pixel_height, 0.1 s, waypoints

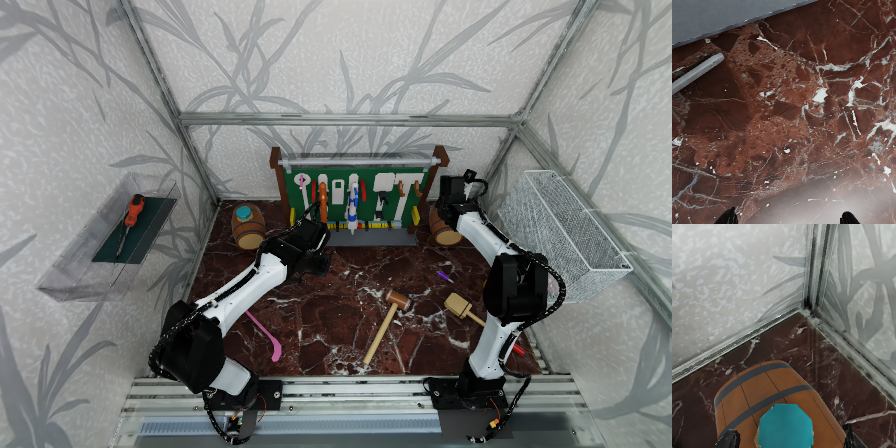R 424 670 659, 51 50 70, 81 0 -59, 49. L -40 725 438, 28 86 43, 93 -12 -35, 46. Camera 883, 1 77 64, 100 -1 0

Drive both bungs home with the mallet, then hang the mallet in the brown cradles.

R457202207499500500501 L330277148498495502499
